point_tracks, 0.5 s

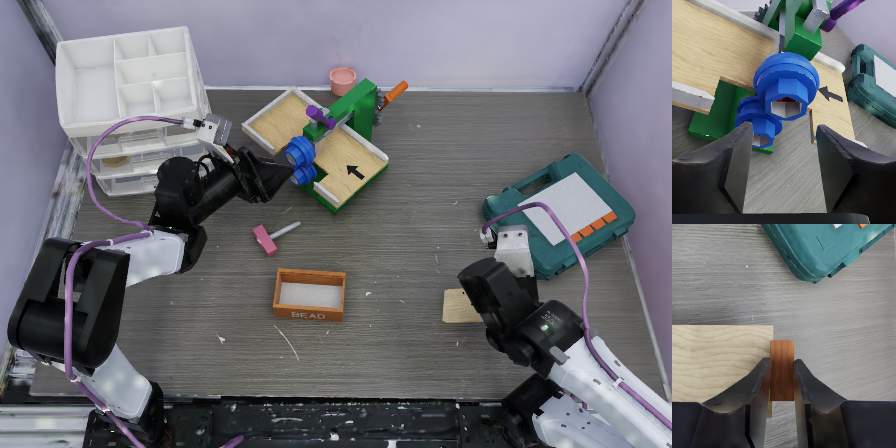R 300 120 918, 34 -31 89, 92 -10 -39, 17. L -102 -102 971, 69 -61 40, 66 29 -69, 47. Camera 980, 0 -49 -87
0: (514.3, 332.1, 0.812)
1: (507.0, 297.4, 0.925)
2: (530.2, 296.2, 0.911)
10: (224.4, 206.3, 0.923)
11: (288.9, 169.6, 0.948)
12: (266.1, 161.3, 0.994)

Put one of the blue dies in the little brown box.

0: (514.3, 332.2, 0.812)
1: (511.9, 297.2, 0.922)
2: (525.0, 296.5, 0.914)
10: (230.0, 201.7, 0.927)
11: (293.8, 164.9, 0.951)
12: (271.3, 156.8, 0.997)
